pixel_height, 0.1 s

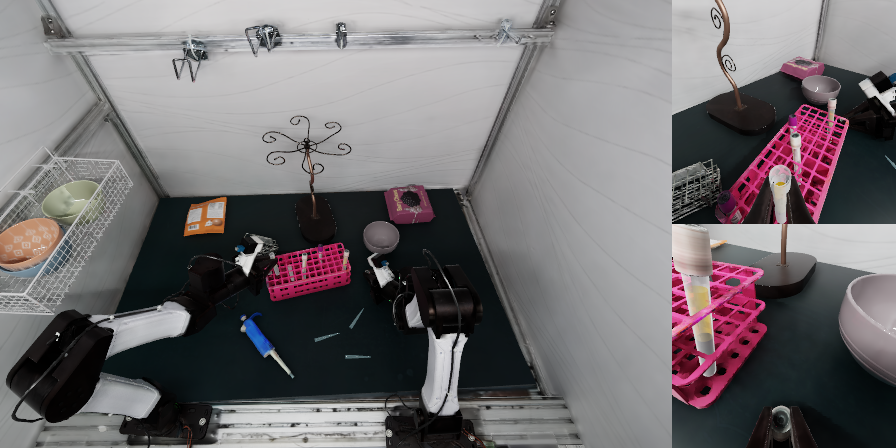R 90 861 519, -57 35 74, 79 0 61, 15. L -181 720 476, 68 26 69, 71 0 -70, 11. Camera 876, -1 77 64, 100 1 0

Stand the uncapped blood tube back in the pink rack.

R369274014500501499485 L272261156500500500489
